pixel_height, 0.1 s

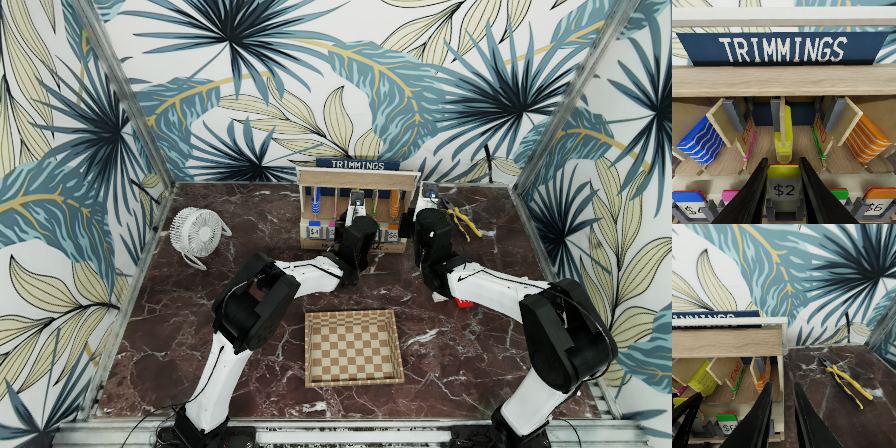R 215 679 600, 5 21 98, 100 2 -5, 19. L 66 742 626, 5 24 97, 100 0 -5, 31. Camera 879, 2 78 62, 100 -2 0

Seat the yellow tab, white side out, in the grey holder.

R417206201500500500501 L355214137500500500493
